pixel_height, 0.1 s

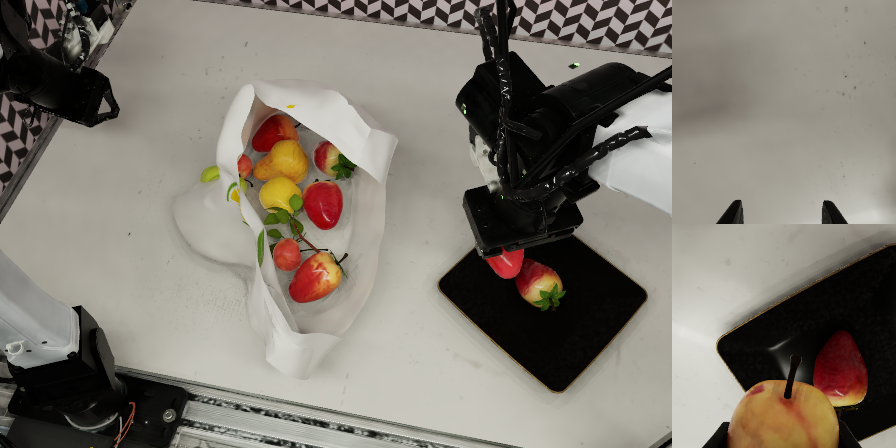R 183 558 334, 4 99 16, 97 -8 23, 47. L -326 565 550, 18 87 45, 93 0 -37, 39. Camera 690, -1 84 54, 100 1 0

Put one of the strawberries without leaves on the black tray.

R511232123501494501494 L098106125500500500501
